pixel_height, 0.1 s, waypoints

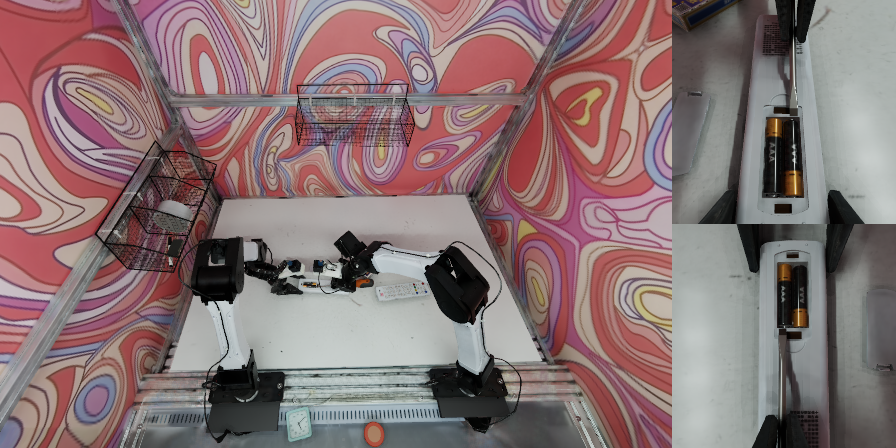R -13 846 432, -51 86 2, 7 2 100, 4. L -131 875 447, 81 58 -7, -7 -1 -100, 50. Camera 891, -1 77 64, 100 1 0

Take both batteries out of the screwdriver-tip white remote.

R334285041501500500496 L300285014500500501459
